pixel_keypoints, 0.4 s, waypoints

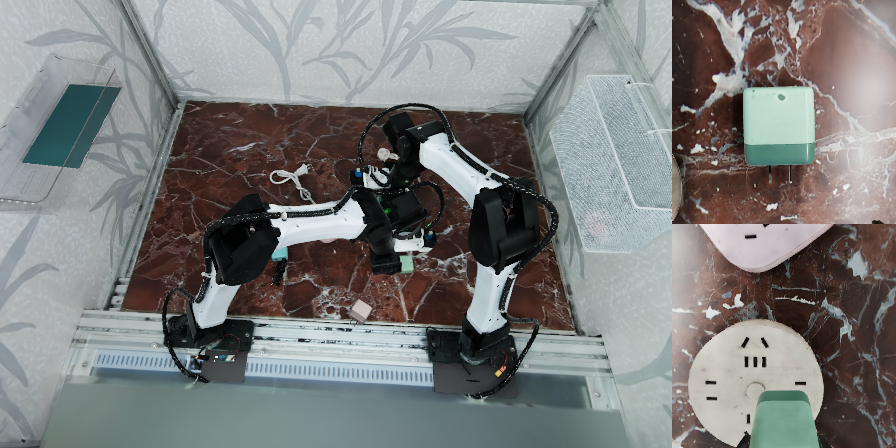R 124 -61 958, -26 45 85, -1 -89 46, 26. L 129 79 921, 28 42 87, 4 89 -44, 75. Camera 922, 1 -47 -88

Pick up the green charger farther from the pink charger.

R568424500549469506548458494 L545521507557580502553522507
